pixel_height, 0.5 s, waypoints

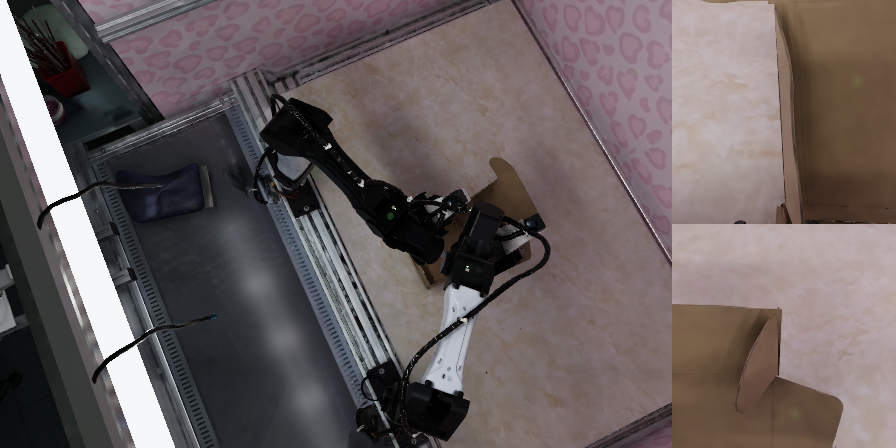R 368 1157 223, 71 65 27, 40 -6 -91, 43. L 257 1231 317, 75 47 45, 48 7 -87, 24. Camera 1386, 0 98 22, 100 0 0

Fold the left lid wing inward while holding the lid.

R527234218507498497499 L451206154500500501501
